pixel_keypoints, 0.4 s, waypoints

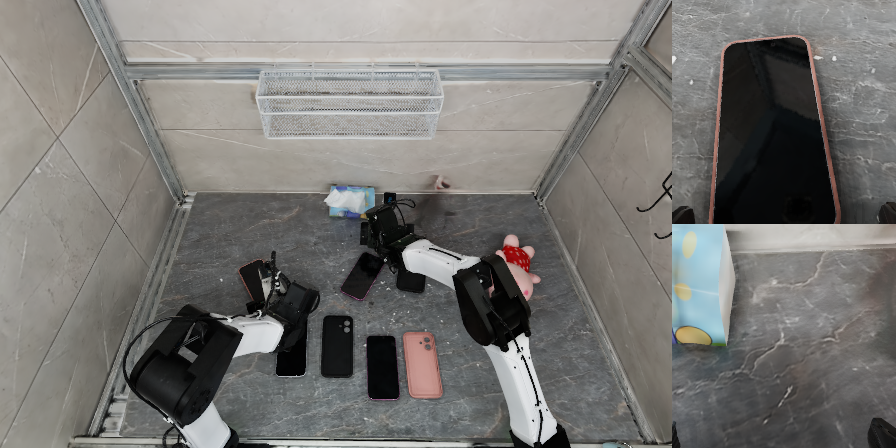R 143 14 1080, 9 -24 97, 100 6 -8, 91. L -161 187 961, -37 -16 92, 89 -33 30, 90. Camera 899, 0 -63 -77

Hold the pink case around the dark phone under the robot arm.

R552525500 L447630476456587479412618474
